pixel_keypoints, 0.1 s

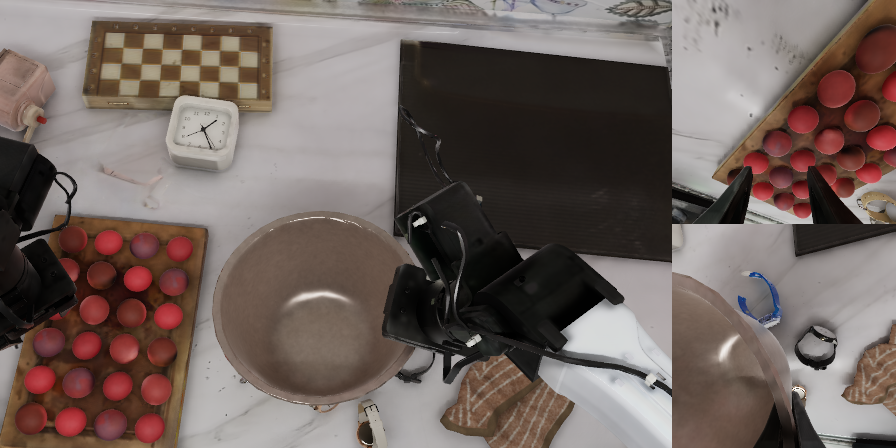R 74 94 760, -27 17 95, 93 30 21, 8. L -315 101 795, -8 43 90, 79 -52 32, 48. Camera 863, 8 -42 -90

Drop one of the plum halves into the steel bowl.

R623625480555623481572631481 L164590499228627498173677500
